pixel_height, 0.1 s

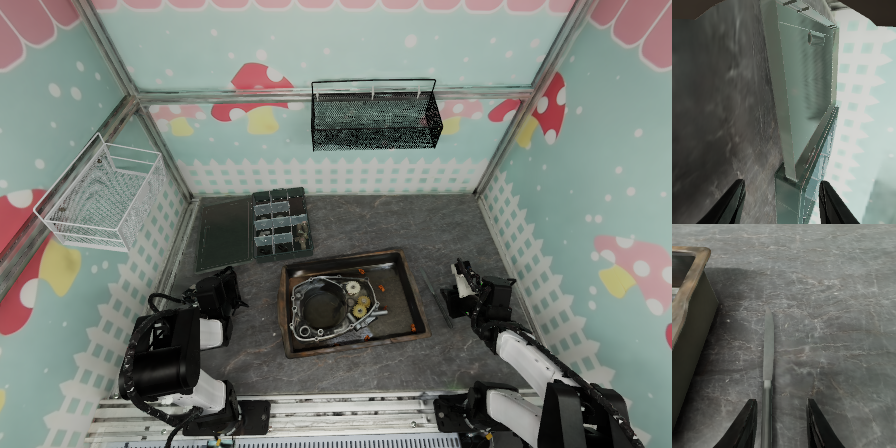R 347 813 394, -19 65 74, 97 0 24, 34. L -310 833 443, -11 47 88, -5 -88 47, 51. Camera 886, 1 79 62, 100 -1 0

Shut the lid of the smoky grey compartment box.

R461287106499496501501 L230274054508495500501
